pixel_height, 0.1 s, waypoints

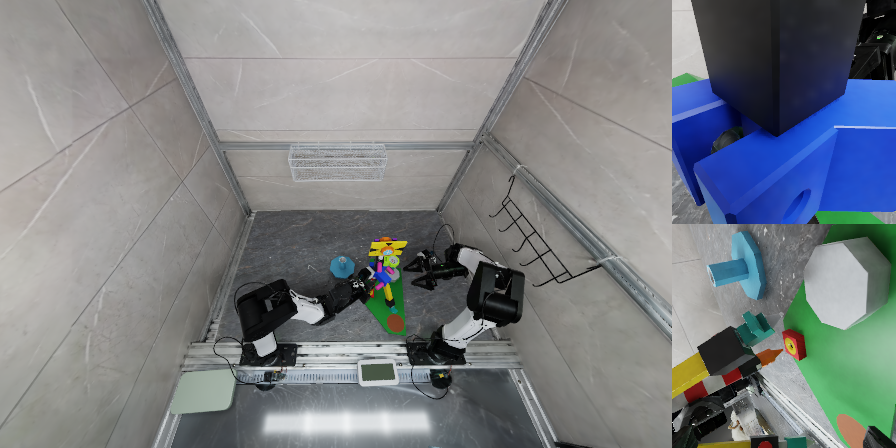R 311 784 385, -84 53 8, 50 83 -24, 94. L 146 743 354, 79 13 60, 61 0 -80, 20. Camera 910, 0 76 65, 100 0 0

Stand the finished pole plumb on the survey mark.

R411276126499500501501 L373278165500501501480
